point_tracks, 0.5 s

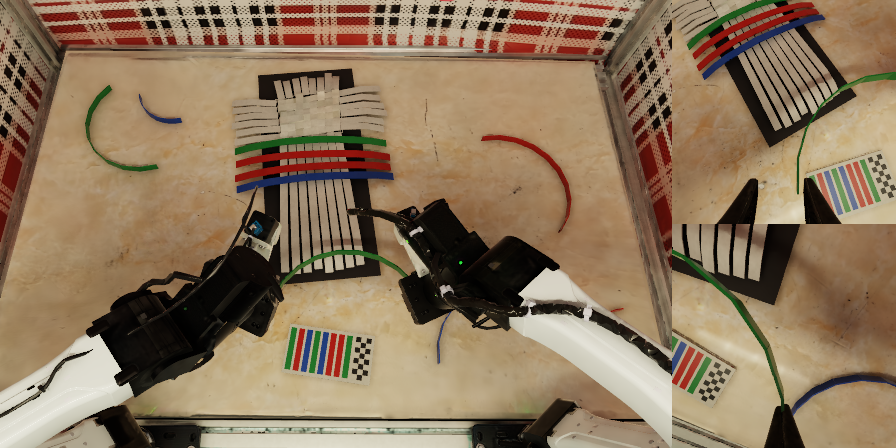R 126 101 772, -18 20 96, 90 -35 24, 1. L -104 75 728, 25 -21 94, 91 40 -15, 31. Camera 859, 1 -40 -92
0: (453.0, 285.7, 0.656)
1: (414.6, 295.0, 0.769)
2: (426.6, 289.6, 0.774)
10: (222.6, 309.2, 0.615)
11: (277.8, 285.2, 0.724)
12: (245.9, 270.3, 0.732)

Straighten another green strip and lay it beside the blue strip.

0: (449.7, 281.2, 0.649)
1: (407.7, 287.1, 0.761)
2: (419.2, 281.7, 0.767)
10: (222.5, 309.3, 0.615)
11: (277.7, 285.3, 0.724)
12: (245.8, 270.4, 0.732)
